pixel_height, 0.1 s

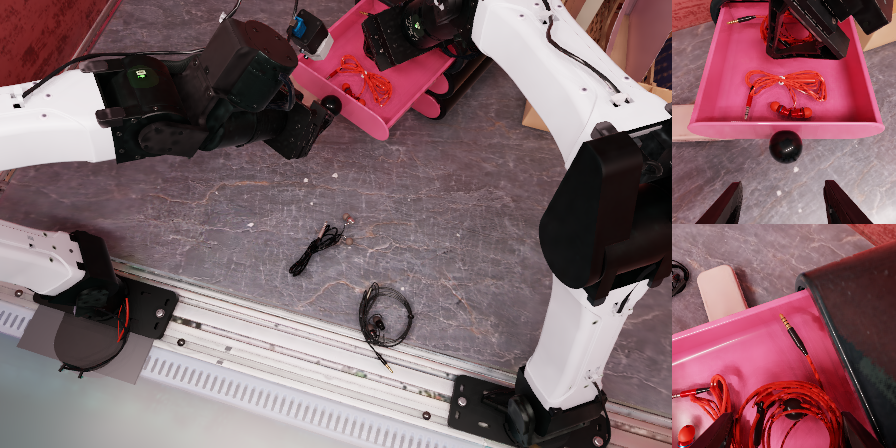R 80 527 512, -30 80 51, 87 0 50, 66. L -33 516 387, 49 65 58, 76 0 -65, 52. Camera 704, 0 92 40, 100 0 0

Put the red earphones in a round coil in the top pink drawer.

R390044170500498501482 L309108188500500500501
